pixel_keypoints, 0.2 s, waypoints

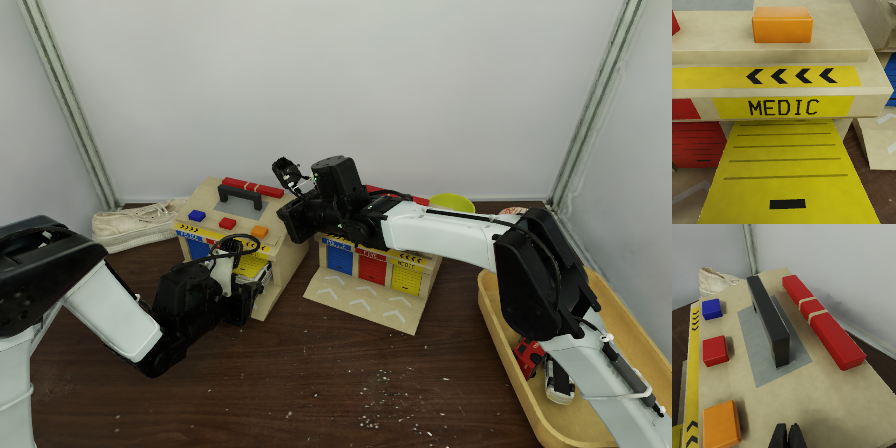R -102 -20 835, -69 -5 72, 65 -47 59, 0. L -173 114 828, 37 -27 89, 92 24 -31, 44. Camera 669, 0 -78 -63

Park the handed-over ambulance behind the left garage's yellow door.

R488499513444497512451490512 L374627515418592522408587506
